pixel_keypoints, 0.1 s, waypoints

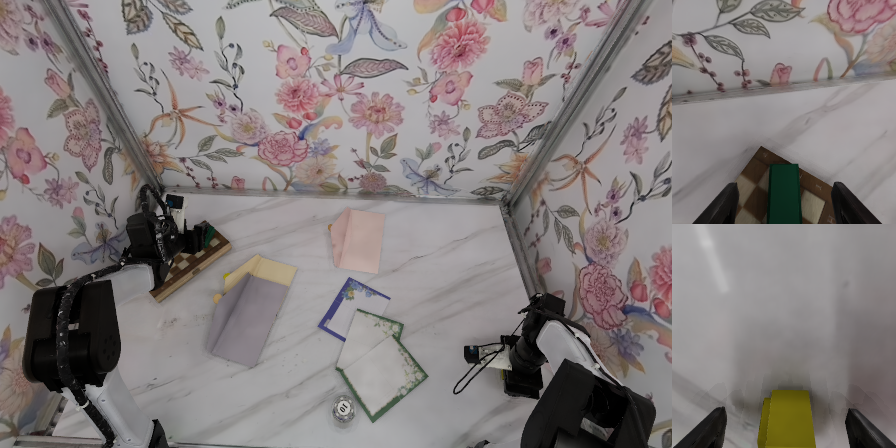R 399 342 806, 9 65 75, 22 -75 62, 80. L -376 3 942, 18 -42 89, 98 16 -12, 64. Camera 861, 1 -62 -78

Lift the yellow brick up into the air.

R691695499675744516673704485 L335538497375508498348502497
